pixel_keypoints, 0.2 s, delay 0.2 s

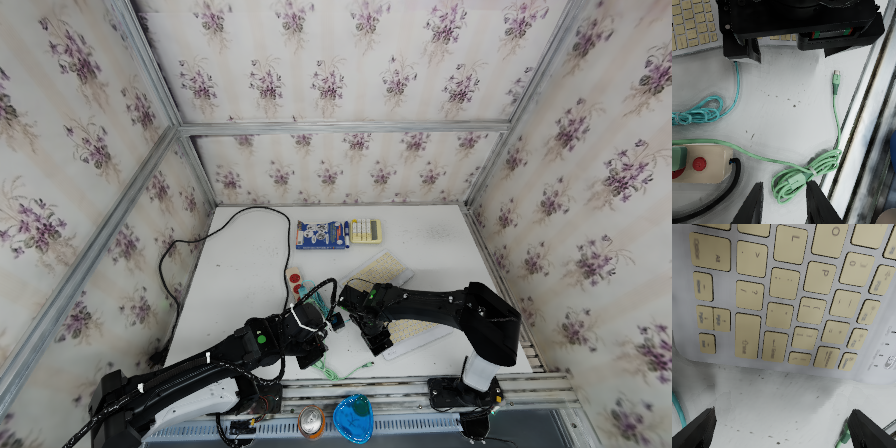R 99 345 840, -1 66 75, 51 65 -57, 90. L -38 323 737, 48 38 79, 42 69 -58, 26. Camera 892, 1 -65 -76

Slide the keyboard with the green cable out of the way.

R536649511522649510543696510 L460676500491693497482665503
